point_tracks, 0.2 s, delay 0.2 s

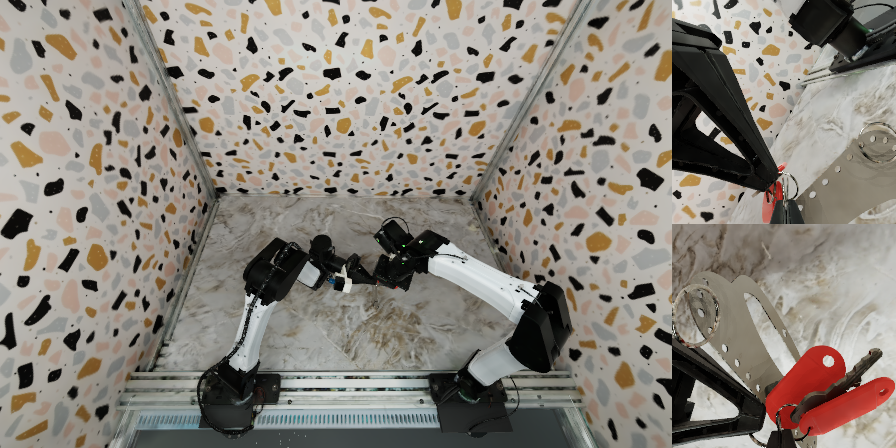R 136 169 813, -24 48 84, 88 48 -3, 2. L 110 173 837, 88 37 -29, -28 91 30, 2. Camera 874, 3 -64 -76
0: (400.1, 267.4, 0.712)
1: (379.1, 279.9, 0.813)
2: (385.6, 283.5, 0.813)
10: (337.1, 265.2, 0.872)
11: (371.3, 284.5, 0.840)
12: (373.6, 278.4, 0.834)

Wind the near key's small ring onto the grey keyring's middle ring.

0: (400.3, 267.3, 0.711)
1: (377.4, 278.5, 0.813)
2: (387.5, 284.1, 0.812)
10: (336.9, 265.1, 0.873)
11: (371.2, 283.8, 0.842)
12: (373.3, 278.1, 0.837)
